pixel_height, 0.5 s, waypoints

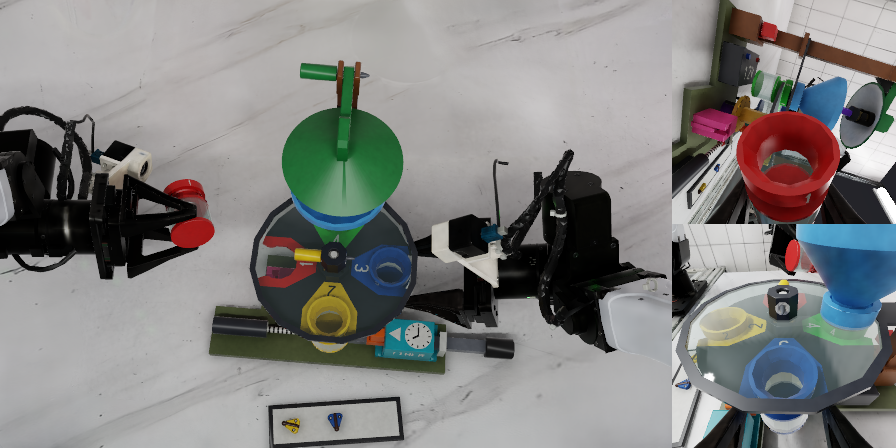R 92 757 277, -95 31 7, 8 0 100, 54. L -153 717 314, 99 14 6, 12 -95 28, 46. Camera 853, 1 91 41, 100 -1 0

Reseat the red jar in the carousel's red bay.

R413275096500500500501 L185227137402487494454
